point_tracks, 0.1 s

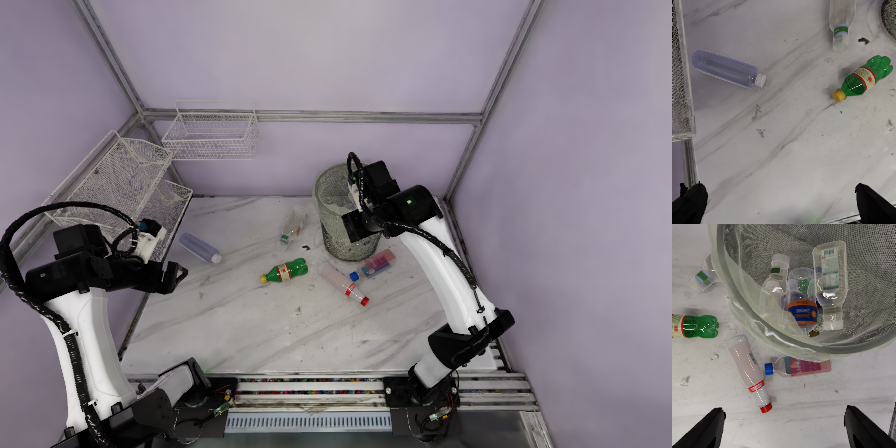R 72 -5 703, -14 8 99, 91 -37 16, 77. L -411 108 661, 13 7 99, 97 19 -14, 92. Camera 880, 2 -63 -77
0: (378.2, 217.1, 0.585)
1: (347.0, 229.1, 0.695)
2: (381.2, 215.0, 0.711)
10: (120.0, 274.8, 0.543)
11: (186.1, 274.0, 0.654)
12: (144.6, 264.2, 0.669)

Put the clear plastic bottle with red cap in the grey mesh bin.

0: (364.5, 242.7, 0.601)
1: (339.9, 259.0, 0.709)
2: (371.1, 239.2, 0.727)
10: (120.1, 274.9, 0.543)
11: (186.2, 274.1, 0.654)
12: (144.6, 264.3, 0.669)
